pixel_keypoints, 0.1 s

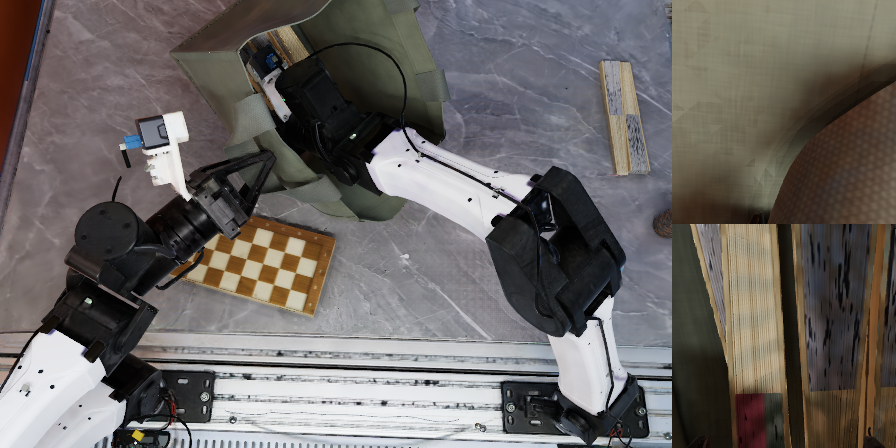R -90 -163 817, -53 -32 78, 74 -63 24, 68. L -84 -71 619, 72 -65 23, 45 18 -88, 18. Camera 817, -1 -31 -95

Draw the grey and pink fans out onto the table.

R478359509416364508462311509 L344510500429408513423406488
